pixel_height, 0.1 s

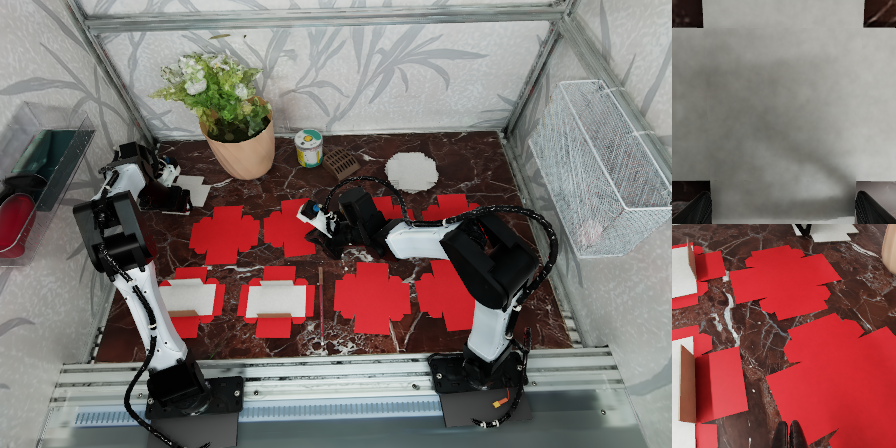R -76 804 477, -80 54 26, 31 1 95, 2. L -470 883 628, 6 96 29, 99 -3 -11, 79. Camera 903, -1 84 54, 100 2 0

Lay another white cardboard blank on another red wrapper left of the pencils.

R310237100500500500501 L186206066506496502496
